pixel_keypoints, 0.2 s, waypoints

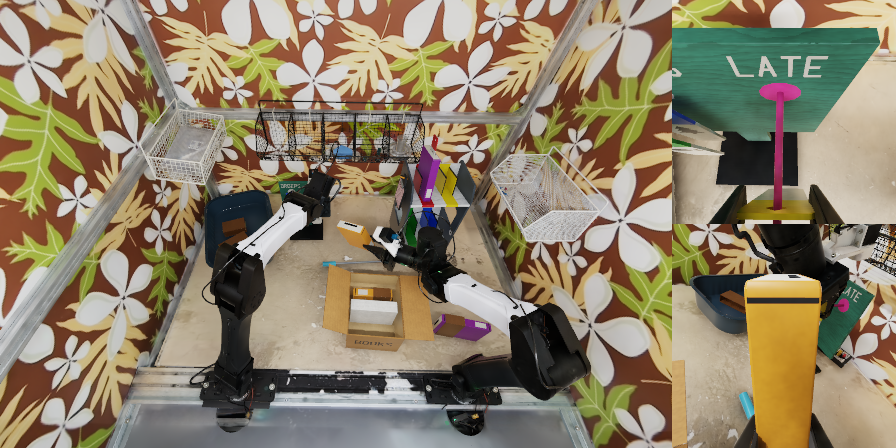R 98 56 809, -83 -26 49, 45 -83 32, 25. L -73 -61 934, -5 -10 99, 100 -2 5, 36. Camera 880, 1 -63 -77

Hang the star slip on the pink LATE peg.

R572548500532533505534524495 L478469516486468513473468515
